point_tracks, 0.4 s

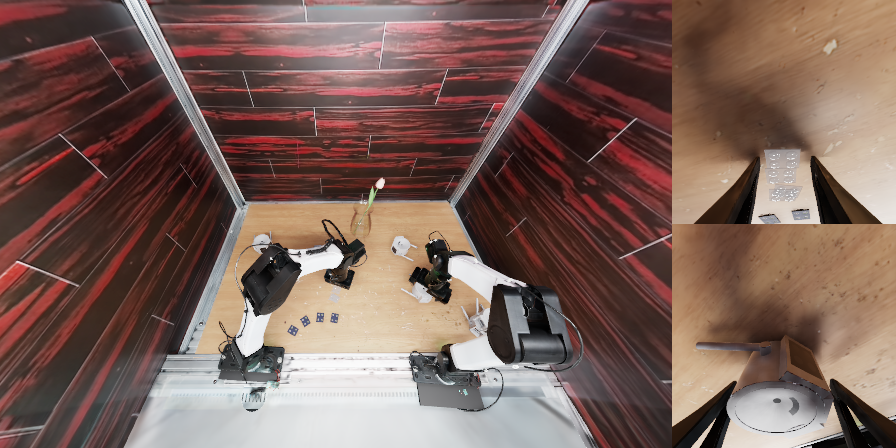R 338 256 770, 0 63 78, 78 49 -39, 94. L 13 240 811, 1 62 78, 94 27 -22, 52. Camera 795, -1 -63 -78
0: (436.7, 278.1, 0.676)
1: (410.8, 282.2, 0.792)
2: (439.1, 300.7, 0.748)
10: (339.5, 270.6, 0.717)
11: (347.9, 286.8, 0.803)
12: (330.9, 280.9, 0.819)

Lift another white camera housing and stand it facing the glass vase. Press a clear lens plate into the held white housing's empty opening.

0: (435.1, 278.3, 0.684)
1: (409.6, 282.6, 0.800)
2: (437.9, 300.7, 0.755)
10: (339.1, 270.8, 0.719)
11: (347.4, 287.1, 0.804)
12: (330.5, 281.3, 0.820)
